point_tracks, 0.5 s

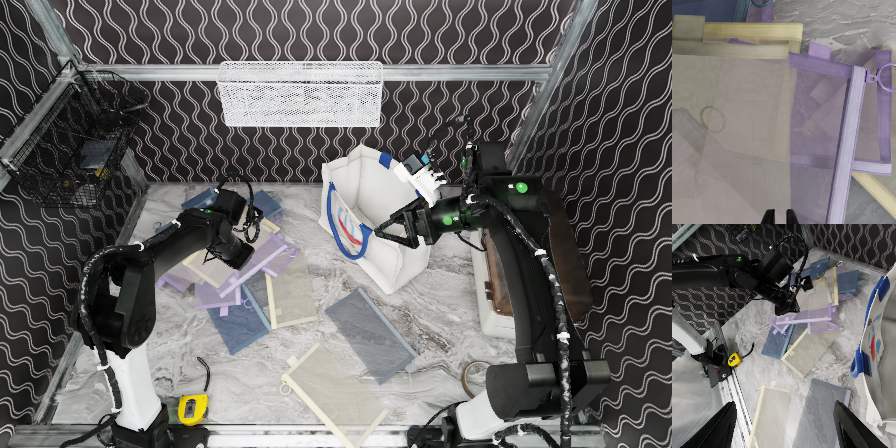R 98 1 683, -82 14 55, 49 -32 81, 71. L -250 91 981, 3 37 93, 84 49 -23, 10. Camera 885, 0 -63 -78
0: (456.6, 214.0, 0.617)
1: (380.5, 233.0, 0.646)
2: (399.3, 216.8, 0.720)
10: (225.7, 244.1, 0.869)
11: (244.2, 261.9, 0.977)
12: (235.3, 256.0, 0.984)

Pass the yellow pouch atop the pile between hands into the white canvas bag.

0: (456.5, 214.0, 0.616)
1: (380.5, 233.0, 0.646)
2: (399.1, 216.8, 0.719)
10: (225.2, 240.6, 0.784)
11: (248.9, 252.9, 0.897)
12: (242.3, 248.6, 0.901)
